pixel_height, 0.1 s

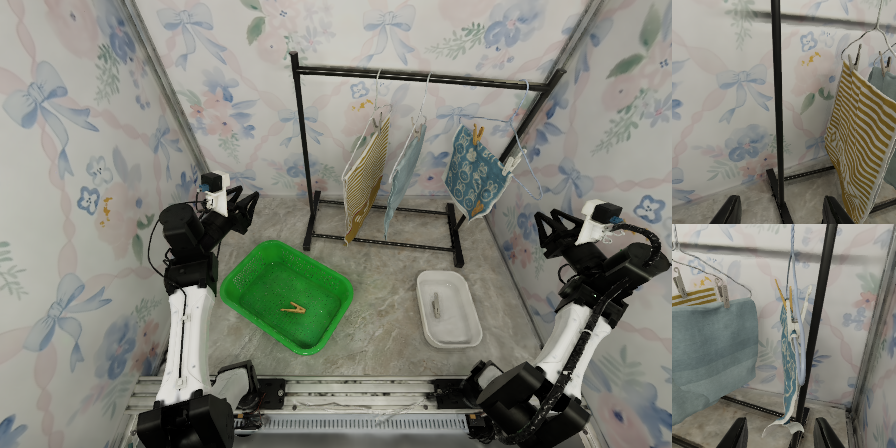R 501 487 422, -21 -3 98, 98 -3 21, 37. L -211 479 480, 43 1 90, 90 -1 -43, 43. Camera 893, 1 78 63, 100 -1 0

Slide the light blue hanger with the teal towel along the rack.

R547208405500504497499 L247194413500500500501
